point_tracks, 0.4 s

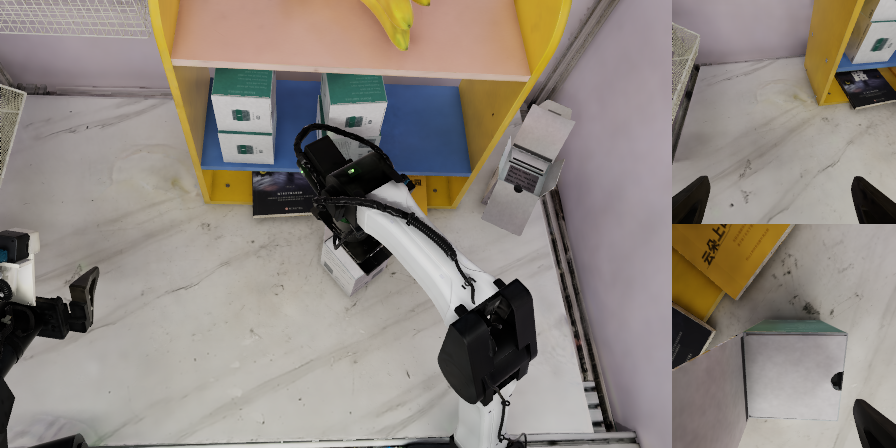R 32 24 891, 7 27 96, 64 73 -25, 93. L -381 63 721, 8 -58 81, 99 15 2, 94. Camera 950, 8 -42 -90
0: (352.5, 218.1, 0.776)
1: (333.8, 213.7, 0.906)
2: (377.4, 263.2, 0.877)
10: (4.4, 336.5, 0.624)
11: (97.5, 276.4, 0.722)
12: (14.2, 263.7, 0.720)

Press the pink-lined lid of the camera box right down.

0: (380.1, 234.5, 0.742)
1: (356.7, 229.0, 0.872)
2: (403.0, 281.0, 0.842)
10: (4.5, 336.5, 0.624)
11: (97.7, 276.4, 0.722)
12: (14.1, 263.6, 0.720)
